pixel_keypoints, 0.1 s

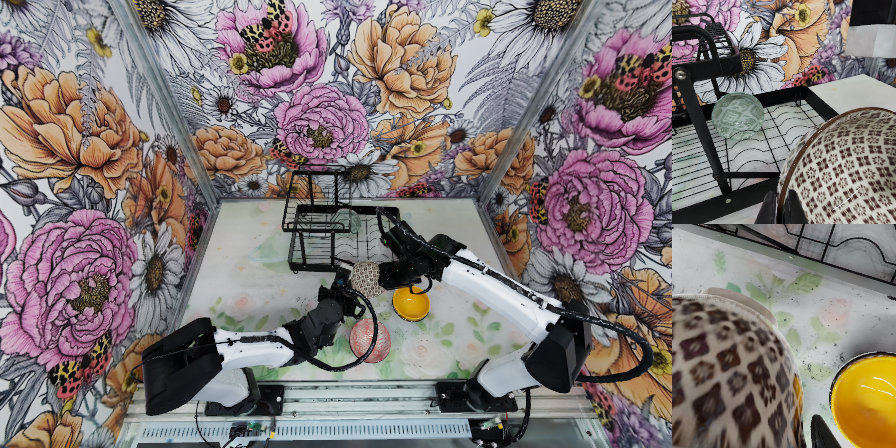R 139 159 788, -28 42 87, 94 -8 34, 29. L 33 145 781, 36 -62 70, 93 33 -19, 5. Camera 892, 0 -64 -77

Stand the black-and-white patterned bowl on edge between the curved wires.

R571569512544588512556585509 L496633500515580501509577499
